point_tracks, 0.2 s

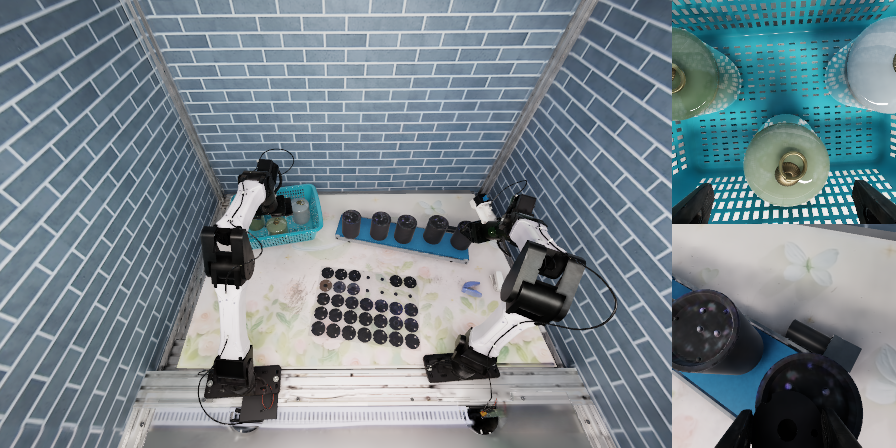R 459 20 940, -24 0 97, 95 -20 24, 43. L -226 -32 989, -4 35 93, 99 -11 9, 90. Camera 883, -1 -63 -78
0: (498.2, 230.5, 0.823)
1: (461.8, 231.7, 0.932)
2: (477.2, 227.8, 0.947)
10: (267.0, 200.9, 0.877)
11: (288.7, 213.6, 0.994)
12: (257.9, 216.9, 0.984)

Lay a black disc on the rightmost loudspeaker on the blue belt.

0: (500.8, 226.1, 0.818)
1: (465.4, 224.8, 0.929)
2: (478.5, 221.0, 0.940)
10: (267.7, 200.9, 0.877)
11: (289.2, 214.1, 0.993)
12: (258.5, 217.4, 0.983)
